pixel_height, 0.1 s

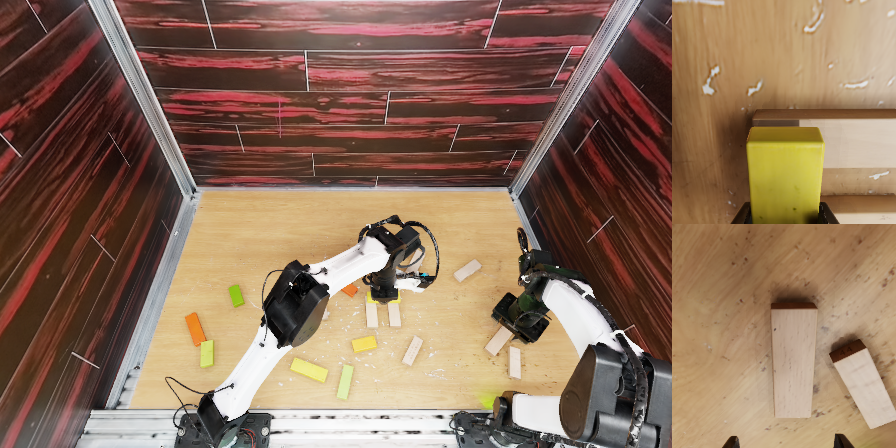R 414 803 311, 0 100 0, 68 0 -74, 44. L 129 839 420, 10 100 -1, -1 -1 -100, 29. Camera 881, 0 78 62, 100 0 0

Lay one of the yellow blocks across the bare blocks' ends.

R506330079500500500499 L382297033501499502489
